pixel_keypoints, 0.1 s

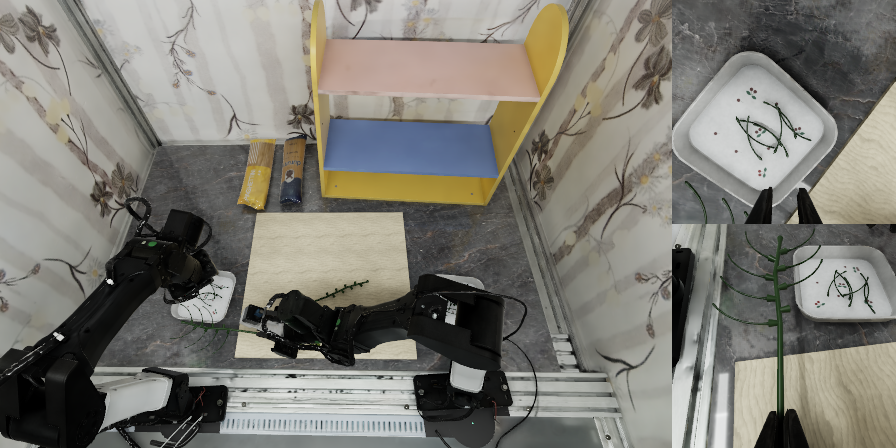R -164 244 837, -79 22 56, 14 -84 53, 5. L -308 131 864, -1 31 95, 82 -54 19, 16. Camera 894, -3 -54 -84

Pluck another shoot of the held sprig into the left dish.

R467657500426668502428656498 L348621457373616466357635462
